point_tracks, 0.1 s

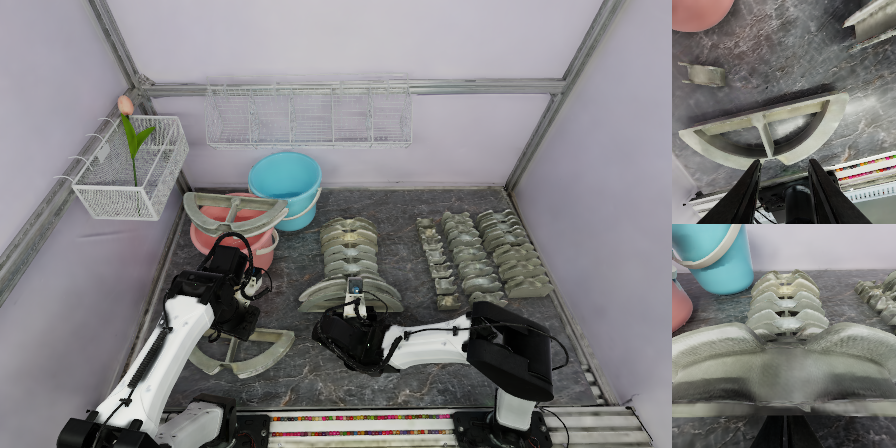R 39 196 856, -2 -41 91, 100 1 3, 5. L -212 229 763, 2 50 86, 95 26 -18, 46. Camera 864, 0 -64 -77
0: (355.1, 335.3, 0.747)
1: (346.7, 301.7, 0.856)
2: (356.4, 301.7, 0.856)
10: (225.6, 310.9, 0.659)
11: (255.0, 330.8, 0.757)
12: (228.7, 321.5, 0.768)

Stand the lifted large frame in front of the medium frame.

0: (357.6, 339.0, 0.759)
1: (349.5, 307.0, 0.870)
2: (357.3, 306.8, 0.871)
10: (225.6, 310.8, 0.659)
11: (255.0, 330.6, 0.757)
12: (228.7, 321.3, 0.768)
